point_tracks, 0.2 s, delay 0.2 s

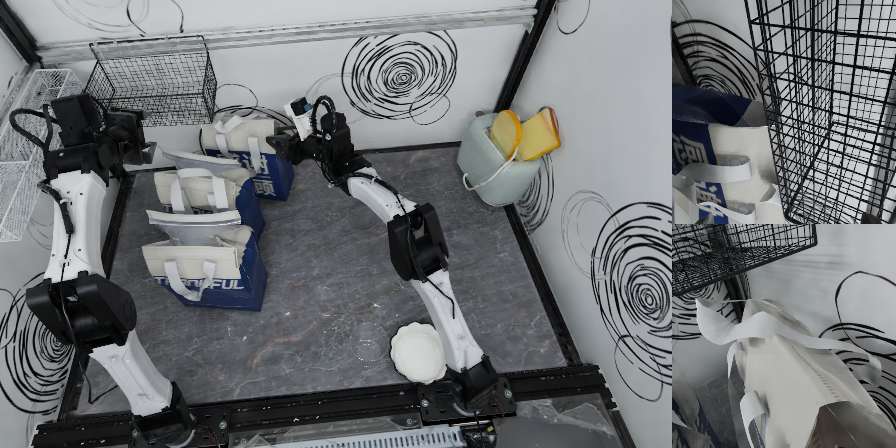R -149 -219 987, -89 -32 33, 46 -60 66, 47. L -410 -206 862, 16 -45 88, 4 -88 -47, 64. Camera 940, -2 -56 -83
0: (318.2, 148.8, 0.948)
1: (268.6, 142.4, 0.965)
2: (283.6, 130.4, 1.009)
10: (112.1, 144.5, 0.756)
11: (144.5, 109.6, 0.842)
12: (151.4, 148.0, 0.881)

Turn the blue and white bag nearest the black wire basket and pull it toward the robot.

0: (313.1, 155.1, 0.977)
1: (265.5, 150.1, 0.999)
2: (280.2, 139.3, 1.044)
10: (112.2, 144.6, 0.757)
11: (144.6, 109.8, 0.842)
12: (151.4, 148.0, 0.881)
